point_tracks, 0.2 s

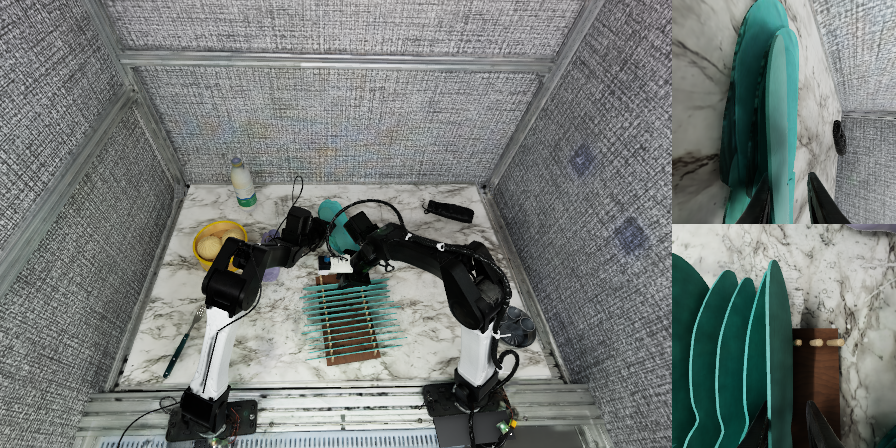R 14 165 932, -51 58 63, -14 -78 61, 26. L -18 15 1075, 59 -23 77, 47 -68 -56, 25. Camera 896, 3 -61 -79
0: (364.7, 260.0, 0.856)
1: (342.2, 288.7, 0.918)
2: (339.8, 274.4, 0.946)
10: (306.6, 238.0, 0.983)
11: (333.8, 223.9, 1.063)
12: (327.5, 233.1, 1.088)

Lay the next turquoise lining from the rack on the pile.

0: (364.8, 261.7, 0.863)
1: (341.7, 286.1, 0.932)
2: (340.6, 279.9, 0.944)
10: (289.9, 234.1, 0.932)
11: (321.0, 220.1, 1.008)
12: (313.1, 227.5, 1.037)
